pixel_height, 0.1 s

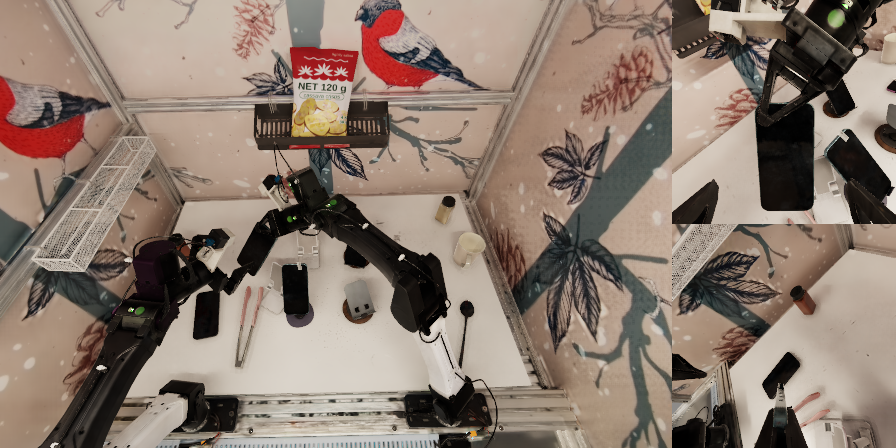R -204 624 496, -87 48 10, 40 59 70, 8. L -247 611 411, 52 37 77, 74 26 -63, 92. Camera 902, -1 78 63, 100 2 0

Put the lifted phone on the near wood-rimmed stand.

R258220310505502505492 L236252291500500500501
